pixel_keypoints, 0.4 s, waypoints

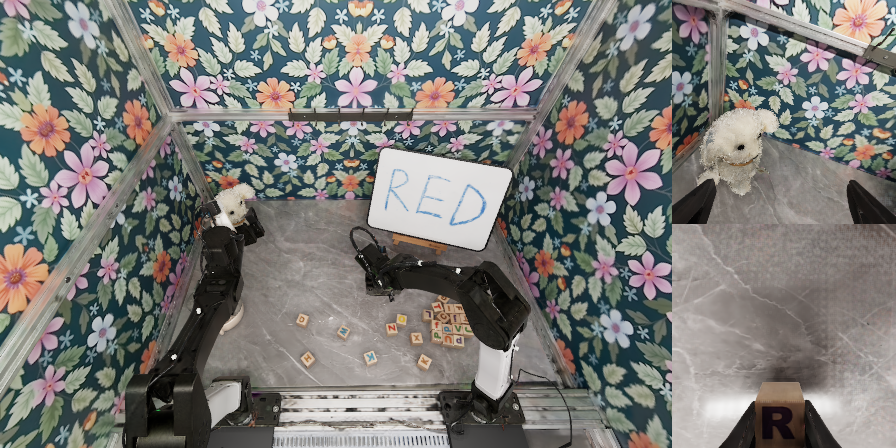R 140 202 956, 3 32 95, 100 -2 -3, 29. L -270 -17 803, -15 -67 73, 94 -32 -10, 93. Camera 907, 0 -64 -77

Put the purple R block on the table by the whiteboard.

R546587515535594513546593515 L396539500
